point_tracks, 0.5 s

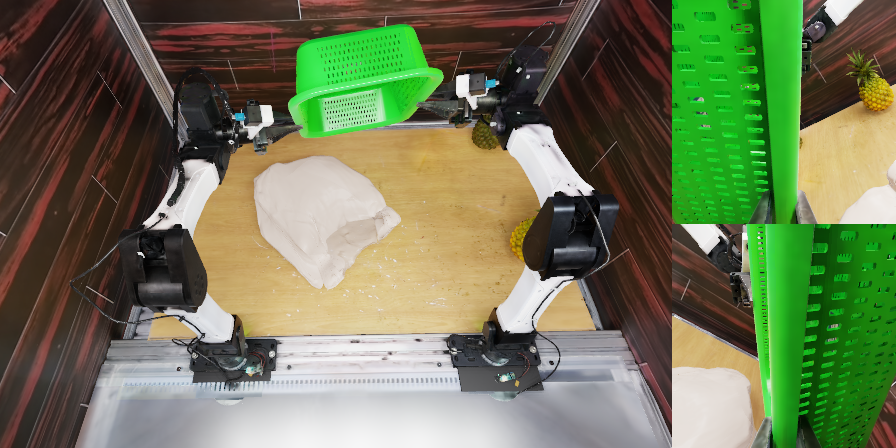R 177 -251 718, -100 -1 6, 1 -100 -6, 11. L -82 -206 726, 99 -14 8, 14 99 7, 12. Camera 884, -3 -52 -85
0: (484.1, 99.6, 0.711)
1: (423.2, 107.8, 0.719)
2: (423.6, 92.1, 0.717)
10: (236.8, 130.5, 0.717)
11: (297.1, 131.0, 0.727)
12: (294.8, 115.3, 0.725)

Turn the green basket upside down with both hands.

0: (487.3, 99.6, 0.690)
1: (423.9, 103.8, 0.705)
2: (425.4, 94.0, 0.691)
10: (241.5, 132.6, 0.733)
11: (300.1, 132.6, 0.745)
12: (299.1, 123.9, 0.731)
